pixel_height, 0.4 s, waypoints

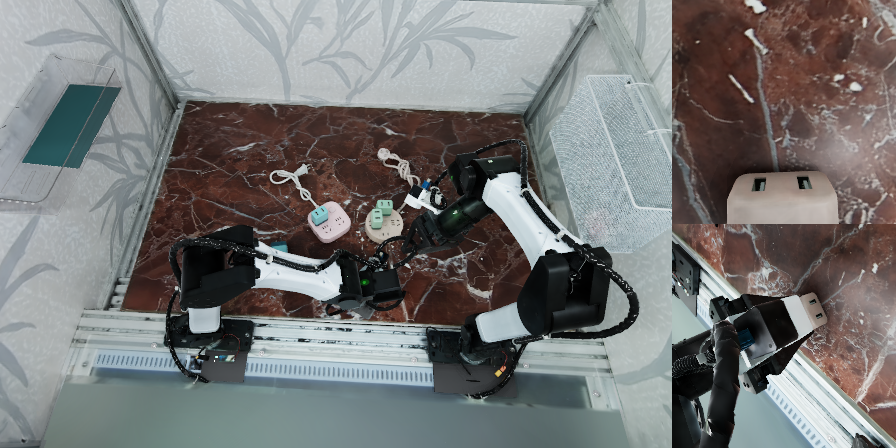R 178 748 337, -63 74 -26, 69 68 26, 61. L 68 901 278, 17 95 26, 83 1 -55, 40. Camera 922, 1 88 47, 100 -1 0

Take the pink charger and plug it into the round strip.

R417247176495498509501 L366282082499517480460
